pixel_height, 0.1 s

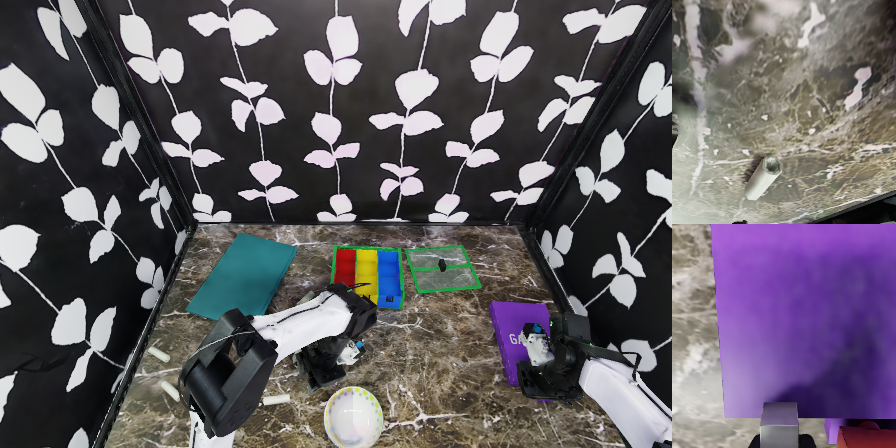R 417 790 262, 3 98 19, 100 -2 -8, 14. L -70 764 265, -37 91 -21, 48 0 -88, 37. Camera 836, -1 72 70, 100 1 0

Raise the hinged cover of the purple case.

R529386047500500500497 L309381073500500500501
